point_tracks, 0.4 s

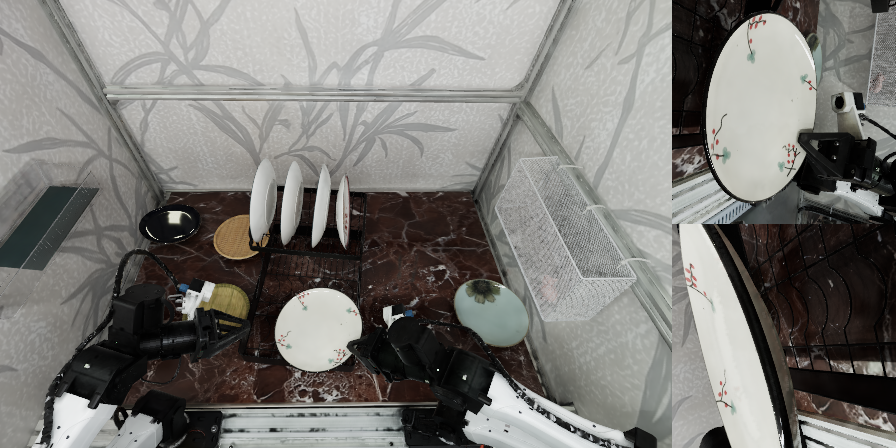R 38 264 717, -72 6 69, 49 74 45, 5. L -188 207 659, 83 2 56, 44 -64 -63, 31. Camera 887, 1 -63 -78
0: (401.4, 359.1, 0.634)
1: (350.8, 343.4, 0.711)
2: (356.2, 350.1, 0.723)
10: (173.8, 339.3, 0.592)
11: (244.1, 322.9, 0.643)
12: (237.4, 334.4, 0.675)

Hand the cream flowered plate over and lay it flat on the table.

0: (399.9, 354.1, 0.623)
1: (346.8, 335.0, 0.693)
2: (350.5, 340.3, 0.704)
10: (174.9, 340.5, 0.597)
11: (244.7, 325.7, 0.649)
12: (237.2, 338.5, 0.680)
